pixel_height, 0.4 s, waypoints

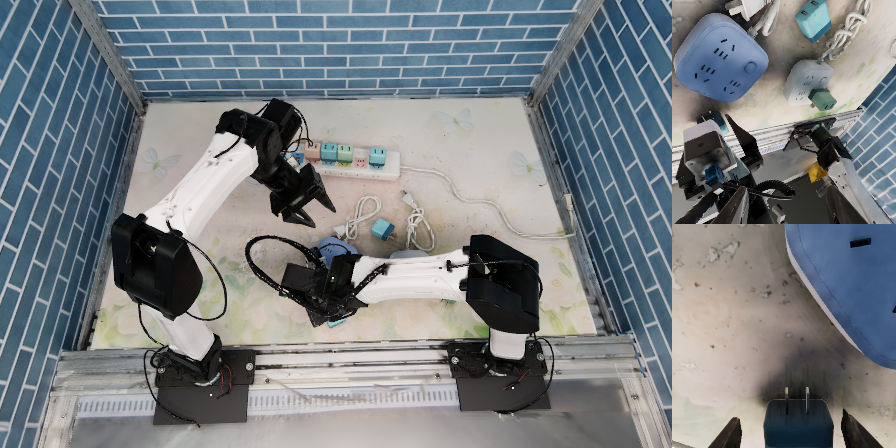R -5 867 250, -9 98 16, 91 2 41, 60. L -22 695 382, 60 77 -21, 78 -50 39, 47. Camera 901, 1 89 46, 100 -1 0

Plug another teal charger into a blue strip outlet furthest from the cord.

R331308021499500497501 L320214206500500500499
